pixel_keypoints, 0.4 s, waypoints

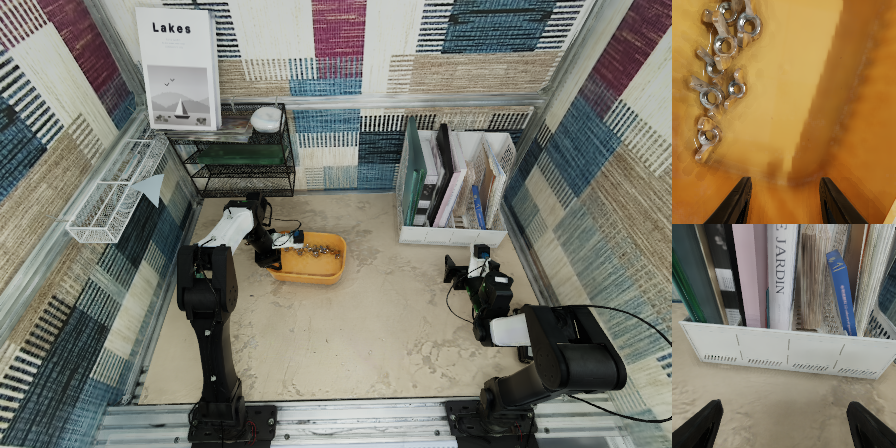R 369 99 912, 0 -62 78, 100 -4 -3, 89. L -179 110 983, 29 58 76, 17 75 -63, 52. Camera 891, -1 -62 -78

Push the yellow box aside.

L395533479415577485415551479
